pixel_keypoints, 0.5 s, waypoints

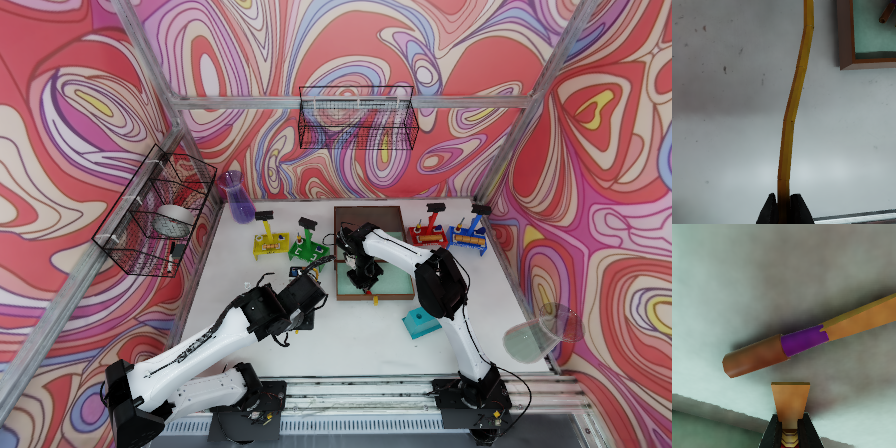R 101 216 924, 10 75 66, 86 -39 31, 11. L -95 240 737, 8 27 96, 100 -1 -8, 6. Camera 885, -1 -64 -77

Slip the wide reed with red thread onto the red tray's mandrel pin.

R534544434533577458538573452 L454637500467634501461633500
